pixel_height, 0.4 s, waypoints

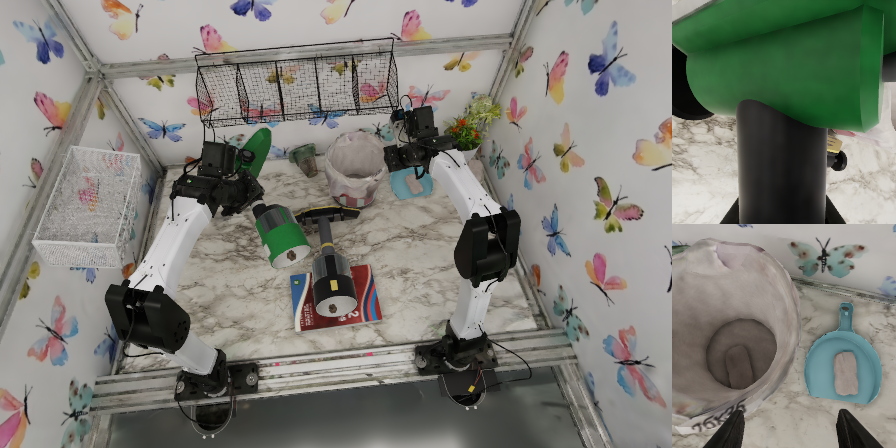R 155 739 705, -22 74 63, 95 0 33, 59. L -223 714 559, 22 79 58, 80 -48 35, 36. Camera 970, -2 84 55, 100 2 0

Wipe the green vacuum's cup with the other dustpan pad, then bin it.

R416173140506507502501 L252188251490430484464
